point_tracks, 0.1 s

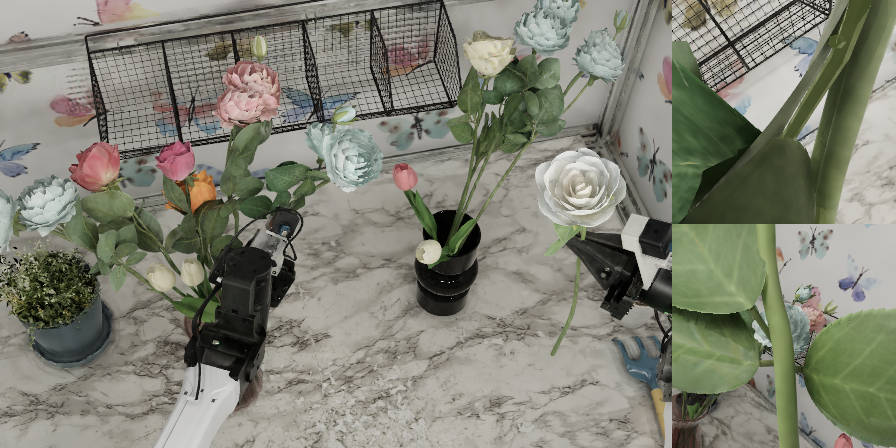R 271 18 1146, -86 -46 21, 51 -80 32, 3. L -108 22 1403, 3 -61 79, 89 38 26, 3. Camera 1460, 0 -58 -81
0: (673.6, 290.4, 1.120)
1: (570.7, 248.4, 1.142)
2: (579.4, 232.1, 1.149)
10: (249.9, 297.5, 1.308)
11: (265.5, 243.2, 1.406)
12: (250.7, 237.0, 1.400)

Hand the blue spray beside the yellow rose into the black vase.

0: (673.6, 290.4, 1.120)
1: (570.9, 248.0, 1.142)
2: (579.1, 232.6, 1.149)
10: (249.9, 294.2, 1.300)
11: (264.4, 238.9, 1.397)
12: (250.8, 233.3, 1.392)
